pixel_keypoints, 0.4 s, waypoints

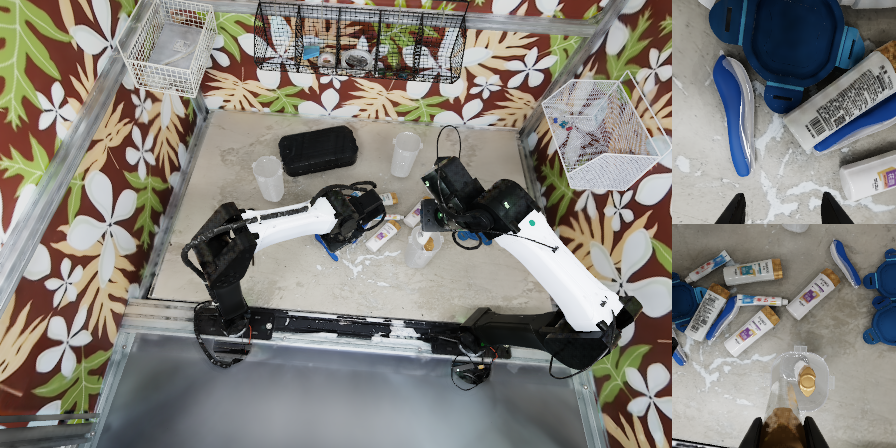R 216 -20 775, -6 -2 100, 100 -5 6, 24. L 13 37 948, 0 21 98, 85 -52 11, 42. Camera 944, 2 -47 -88

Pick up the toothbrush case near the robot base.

R619485500591484501607484499 L503506508503518507488534498
